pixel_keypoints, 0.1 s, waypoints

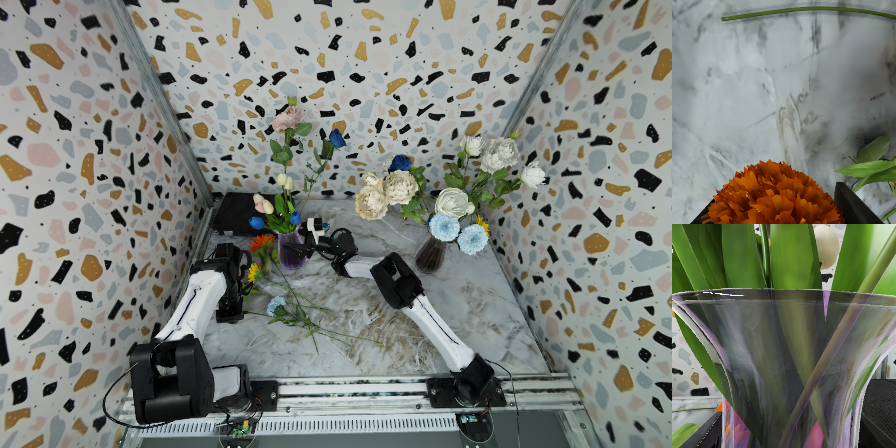R -158 41 920, -94 -25 -24, 3 -77 64, 75. L -302 253 807, -17 62 77, -24 -78 57, 57. Camera 881, 1 -64 -76

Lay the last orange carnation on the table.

R487530499451533503455503496 L395613534400624523402656528
